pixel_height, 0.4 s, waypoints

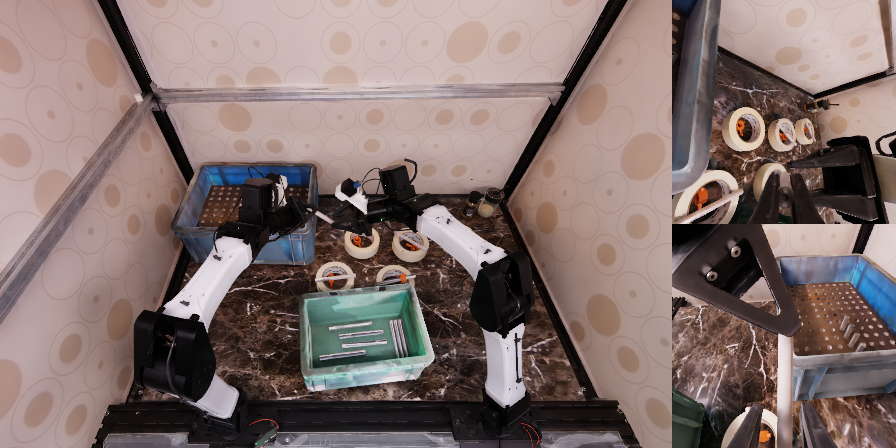R 2 644 552, -91 40 9, 10 1 99, 25. L -65 613 559, 63 43 65, 63 -77 -9, 11. Camera 886, 0 77 64, 100 0 0

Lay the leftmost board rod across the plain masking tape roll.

R333221232498500500501 L311210274500500500489
